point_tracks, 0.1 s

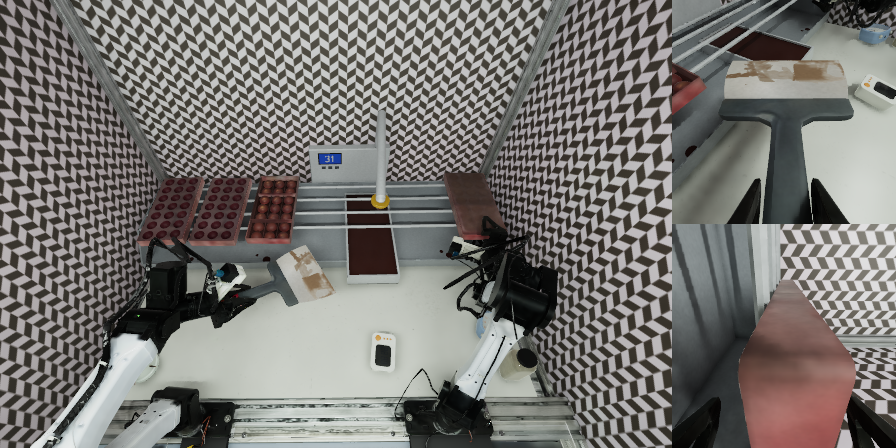R 443 17 942, 3 -76 65, -2 -65 -76, 85. L -212 173 748, 75 -3 67, 51 67 -54, 34. Camera 879, -1 -64 -77
0: (493.5, 263.1, 0.864)
1: (476.0, 240.2, 0.982)
2: (487.8, 218.4, 0.902)
10: (196.5, 305.4, 0.668)
11: (252.4, 304.4, 0.733)
12: (244.5, 286.8, 0.763)

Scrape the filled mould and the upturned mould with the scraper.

0: (493.5, 263.0, 0.864)
1: (475.9, 240.3, 0.982)
2: (487.9, 218.2, 0.901)
10: (172.1, 288.0, 0.601)
11: (222.9, 271.4, 0.703)
12: (216.6, 267.6, 0.710)
